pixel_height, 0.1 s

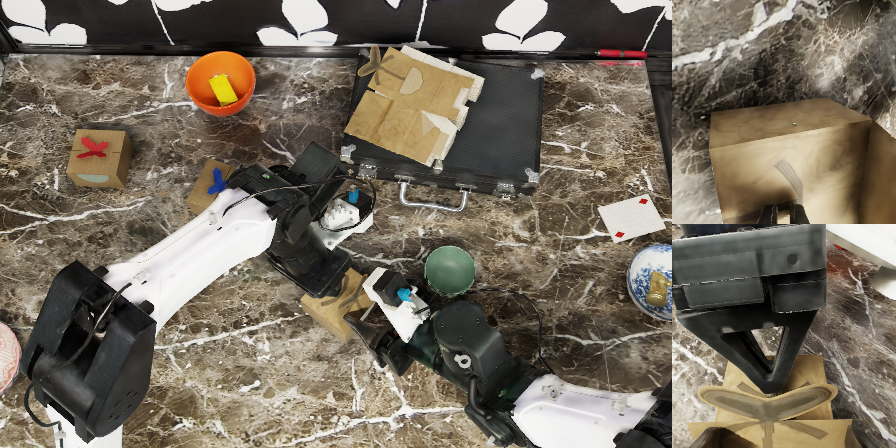R 27 854 259, -71 39 59, 64 1 76, 63. L -23 875 291, 33 93 -14, 71 -35 -62, 8. Camera 939, -2 92 40, 100 2 0

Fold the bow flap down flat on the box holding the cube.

R356300071499499498493 L326284078501500501499
